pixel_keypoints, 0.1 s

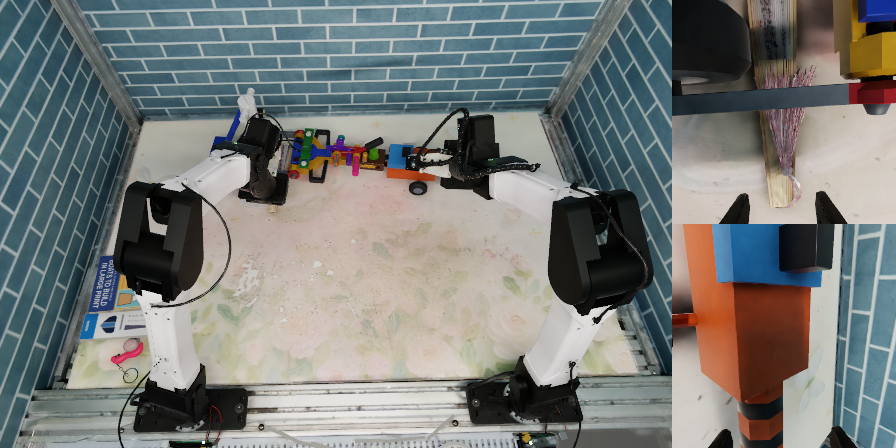R 258 -144 940, -3 -25 97, 3 -97 -25, 55. L -149 -63 962, 7 21 98, 99 10 -9, 40. Camera 833, -1 -51 -86

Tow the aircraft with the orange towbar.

R630415500611432501614379499 L426437511452462510424458510
